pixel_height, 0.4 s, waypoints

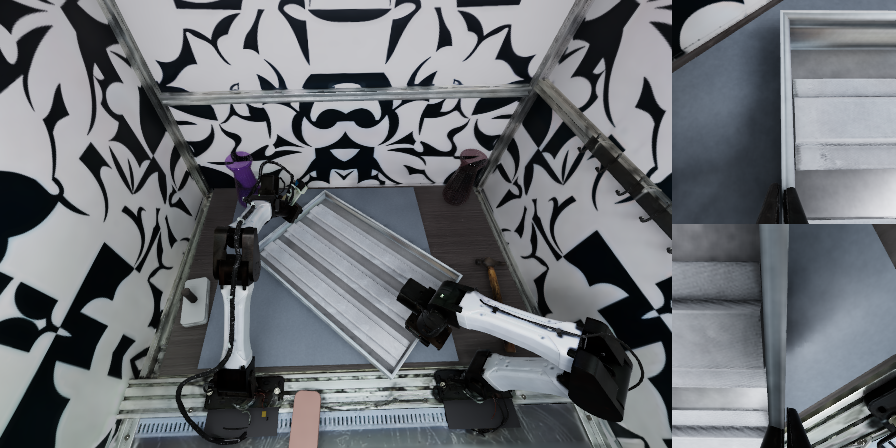R 239 820 221, 2 100 -3, 75 -3 -66, 2. L -137 838 686, 47 74 49, 75 -4 -66, 2. Camera 880, 0 80 60, 100 0 0

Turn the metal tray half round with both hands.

R419334062503500502498 L299206061506501500498
